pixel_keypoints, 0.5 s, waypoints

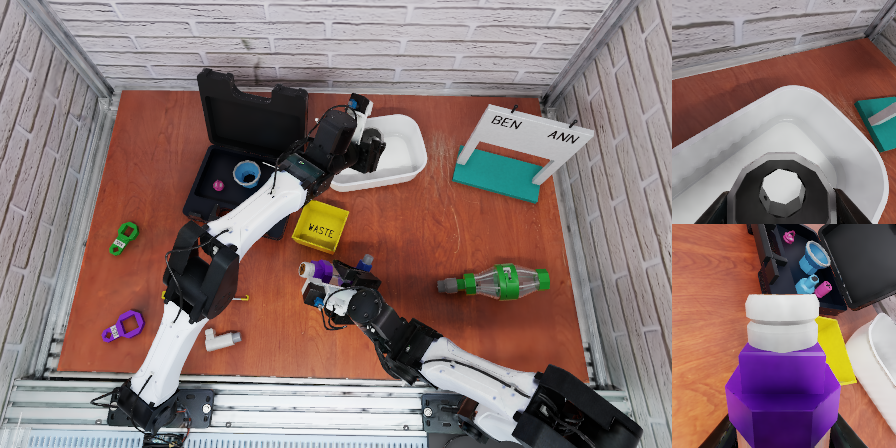R -5 103 826, -53 -47 70, 43 -87 -26, 46. L 72 -182 916, 55 -39 74, 82 39 -42, 61. Camera 911, 1 -34 -94

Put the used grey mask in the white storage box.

R532633500496583493499570507 L505411540539393549524386529
